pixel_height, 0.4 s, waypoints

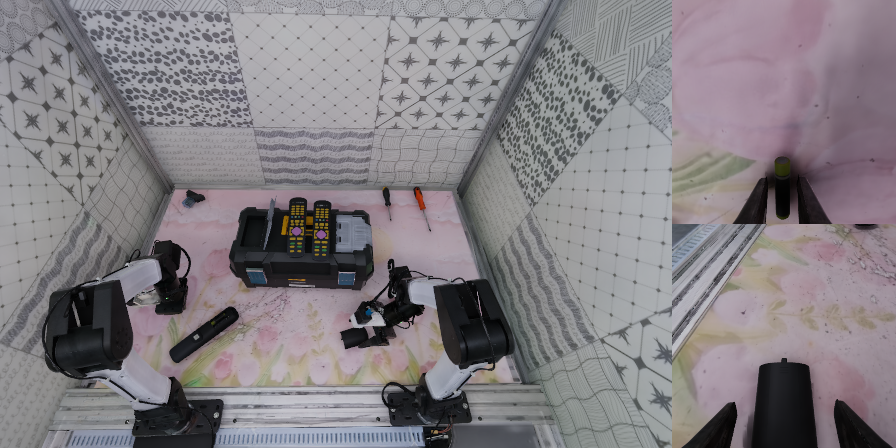R 83 862 274, -76 60 -23, -29 0 96, 69. L -447 880 348, -19 98 -3, -14 0 99, 18. Camera 896, 2 80 60, 100 -2 0

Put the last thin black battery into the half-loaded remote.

R358334016500501499501 L175304037500500500499
